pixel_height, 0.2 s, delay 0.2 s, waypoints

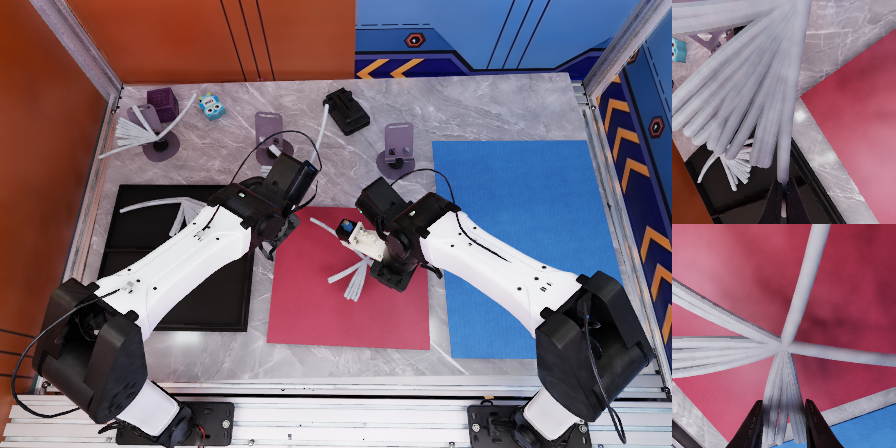R 82 787 245, -9 100 3, 49 1 87, 30. L -149 745 348, -19 85 49, 70 47 -54, 4. Camera 863, -2 92 40, 100 2 0

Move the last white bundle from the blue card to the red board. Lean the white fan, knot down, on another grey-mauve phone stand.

R372278052502503498470 L244178150519526509496
